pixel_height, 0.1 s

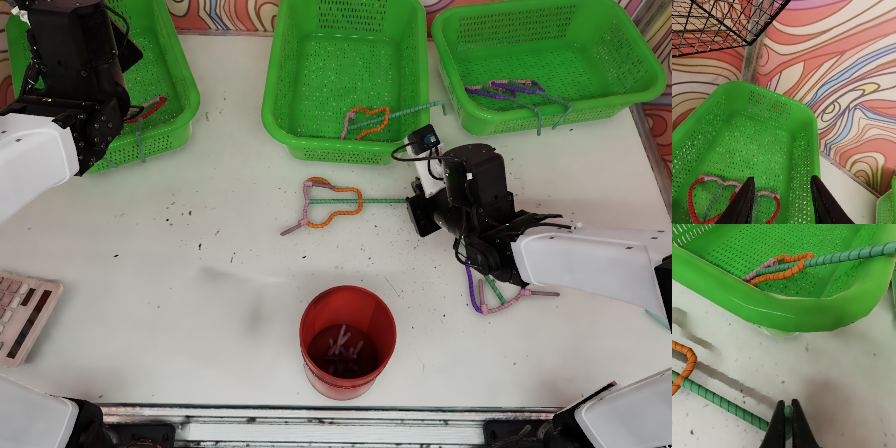R 151 637 393, -26 64 73, 89 -14 44, 5. L -315 455 508, -41 30 86, 79 -35 50, 38. Camera 690, 3 89 45, 100 -3 0

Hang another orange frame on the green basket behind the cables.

R422185081500499501498 L087034235500500500501
